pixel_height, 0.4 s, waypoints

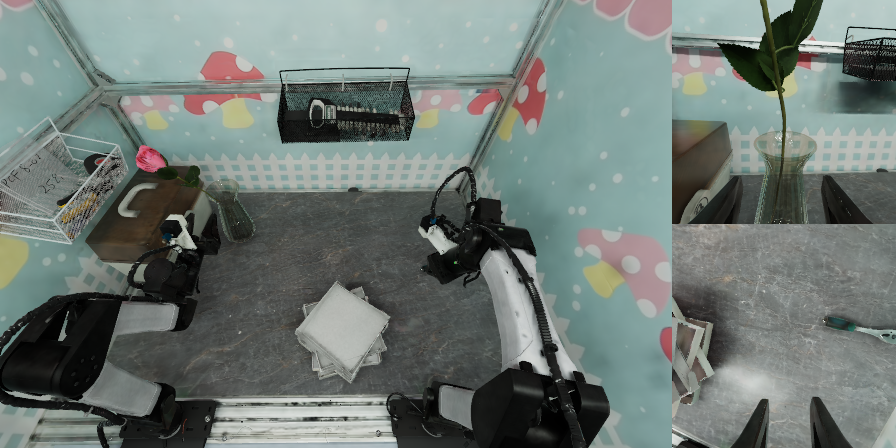R 241 604 344, -18 92 34, 89 1 46, 29. L -349 562 465, 6 -23 97, 100 -4 -7, 54. Camera 796, 0 78 62, 100 0 0

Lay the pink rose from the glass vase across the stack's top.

R435268192500500500501 L208203246500499501488
